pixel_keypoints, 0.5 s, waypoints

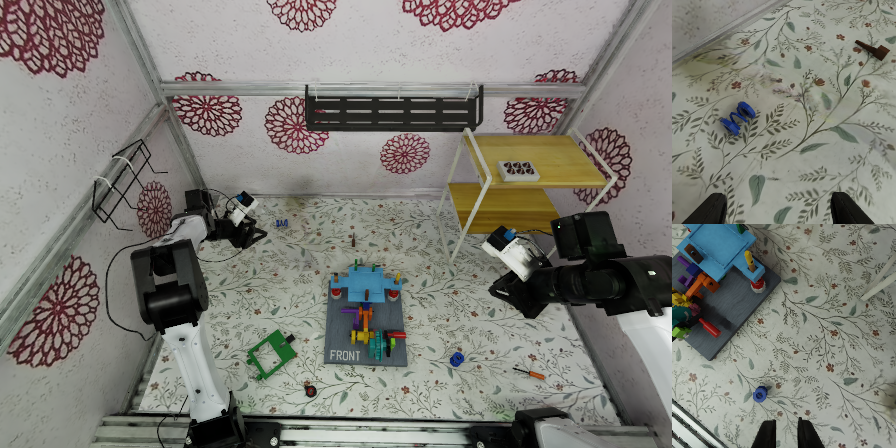R 315 126 607, -31 24 92, 79 -47 39, 16. L -236 14 938, 65 -1 76, 64 55 -54, 58. Camera 833, -1 -65 -76

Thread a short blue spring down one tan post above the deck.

R720591500657603502666590498 L391504599432514581421488582
